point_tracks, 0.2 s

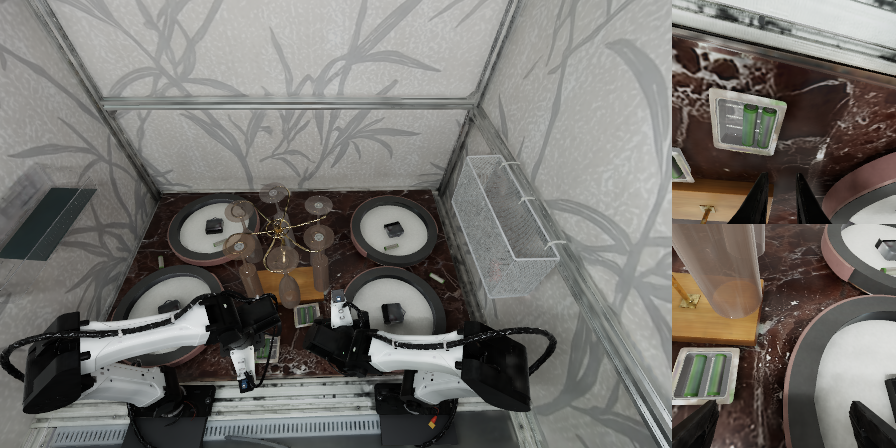R 11 254 844, -8 -22 97, 99 -14 5, 95. L -228 314 802, -5 50 86, -97 18 -16, 20. Camera 904, 1 -63 -78
0: (344.8, 342.0, 0.727)
1: (319.4, 319.2, 0.841)
2: (360.7, 312.7, 0.847)
10: (238.6, 335.2, 0.699)
11: (241.1, 345.6, 0.799)
12: (256.7, 341.8, 0.806)

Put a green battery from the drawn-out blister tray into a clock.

10: (254.6, 338.7, 0.712)
11: (258.0, 344.3, 0.819)
12: (273.4, 343.9, 0.819)
